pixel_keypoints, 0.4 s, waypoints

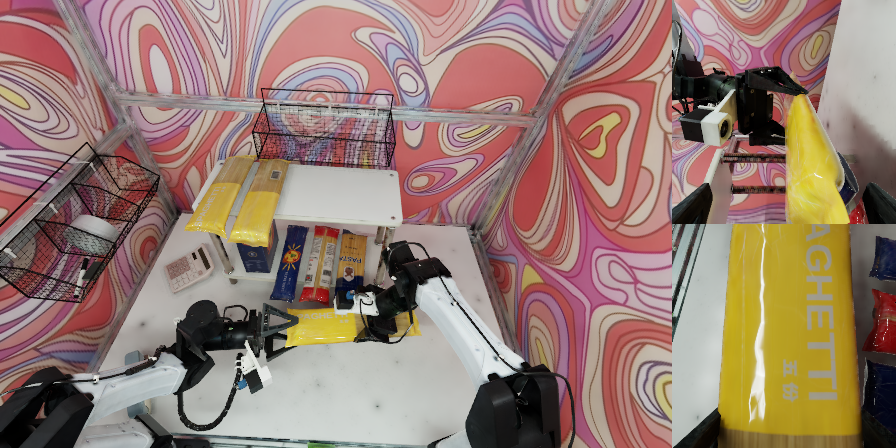R 48 231 715, -62 56 55, -9 -74 66, 77. L -96 237 675, 99 -3 11, -6 71 70, 94. Camera 861, 2 -68 -74

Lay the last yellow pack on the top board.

R556609477517658493514622453 L410661498467669503464633492
